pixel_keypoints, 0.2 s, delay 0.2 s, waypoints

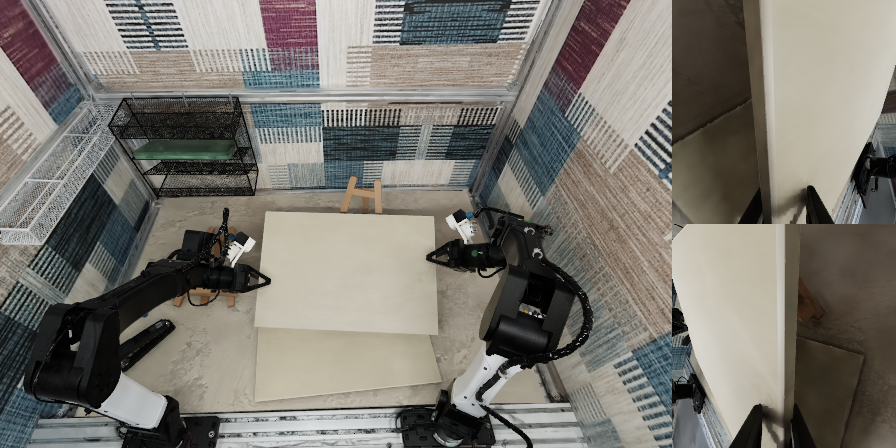R 249 87 854, -76 12 64, 65 25 72, 19. L -186 147 856, 82 19 54, 57 -19 -80, 23. Camera 879, -1 -63 -78

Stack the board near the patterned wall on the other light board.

R641569515592579509597584501 L378619478428628481423631472
